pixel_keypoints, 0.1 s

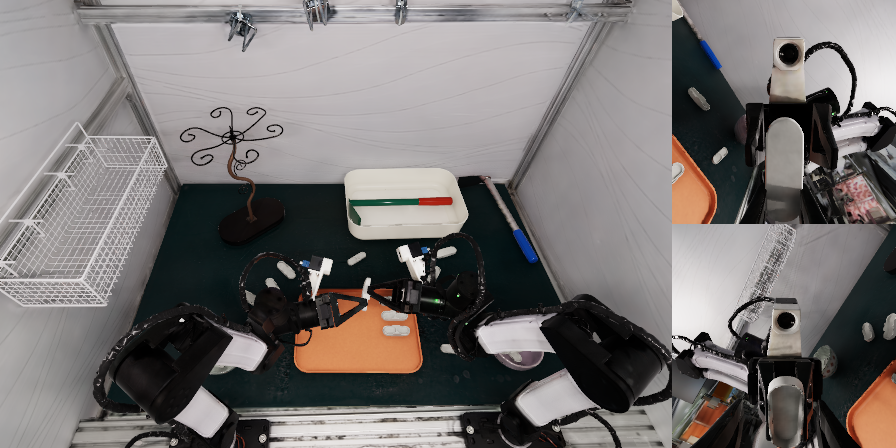R 76 139 734, -99 -16 1, -2 21 98, 51. L 49 163 733, 98 -20 7, 3 -19 -98, 23. Camera 865, 1 -65 -76

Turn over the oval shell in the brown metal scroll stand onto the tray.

R592613504538598500533599508 L467636500525618504523617496
